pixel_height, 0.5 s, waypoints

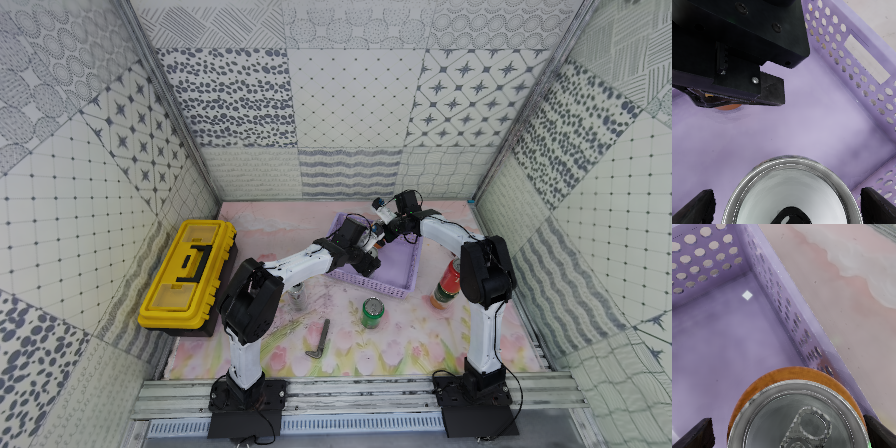R 167 798 621, -43 79 43, 73 3 68, 83. L 111 766 490, 55 73 41, 61 -1 -79, 82. Camera 891, 1 77 63, 100 -1 0

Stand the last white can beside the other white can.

R380228103503501500465 L368256128501501500457
